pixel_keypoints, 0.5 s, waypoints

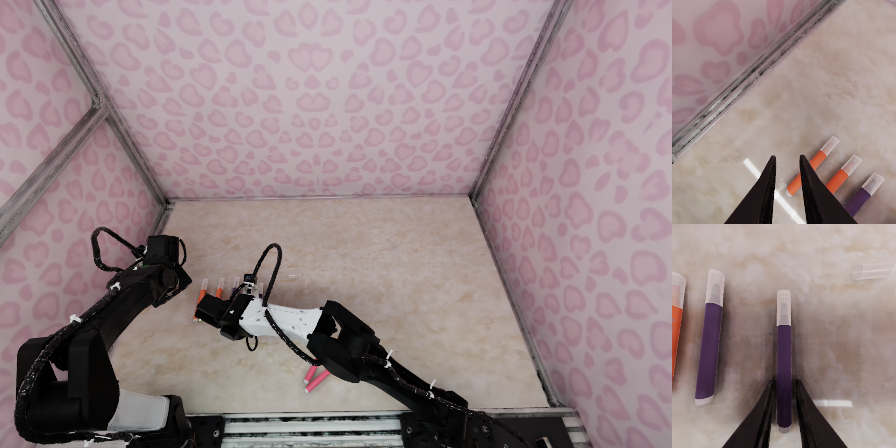R -223 256 918, -1 14 99, 100 -2 2, 24. L -452 170 876, -41 25 88, 68 -55 47, 27. Camera 881, -1 -64 -77

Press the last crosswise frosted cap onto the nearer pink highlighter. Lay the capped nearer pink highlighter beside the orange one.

R431597493423612478440599494 L351610472365608478350618487
